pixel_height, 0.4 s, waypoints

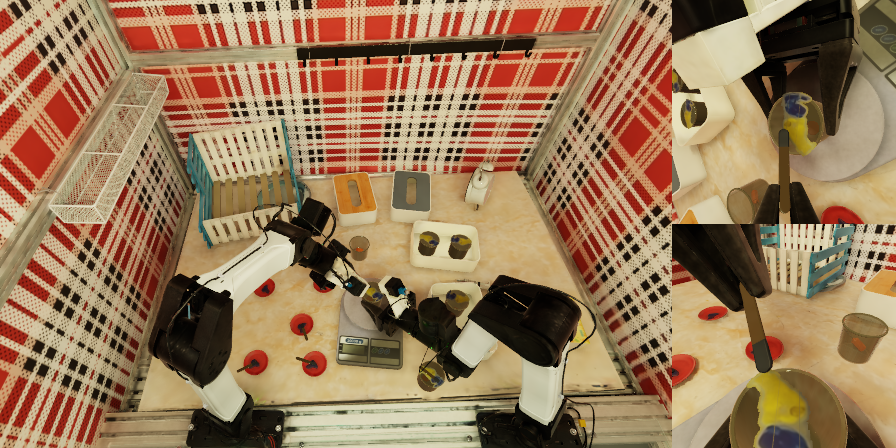R 70 811 408, -71 22 67, 68 0 73, 52. L 19 738 424, 66 75 3, -57 52 -64, 5. Camera 885, -2 79 62, 100 3 0

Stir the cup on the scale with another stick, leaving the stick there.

R374297074500500500495 L364284126497509505495
